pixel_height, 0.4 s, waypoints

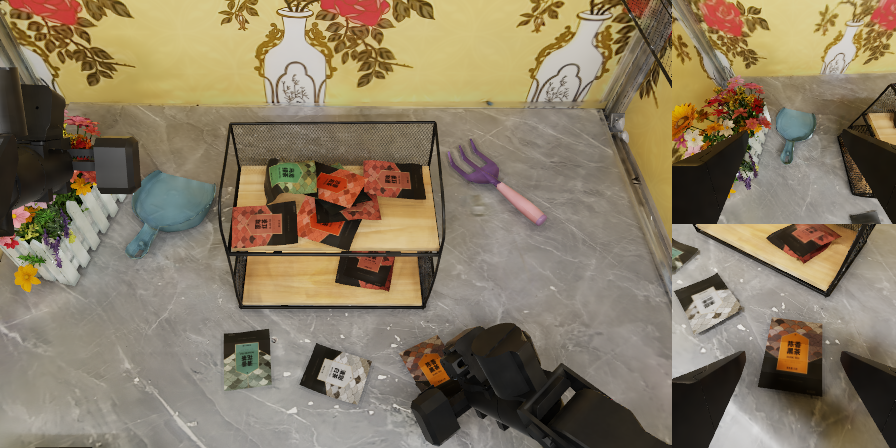R 161 765 286, -38 74 55, 82 1 57, 86. L -310 513 463, -2 64 77, 100 2 0, 86. Camera 812, 1 82 58, 100 -1 0

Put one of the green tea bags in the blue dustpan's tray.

R448369054500500500500 L079155299
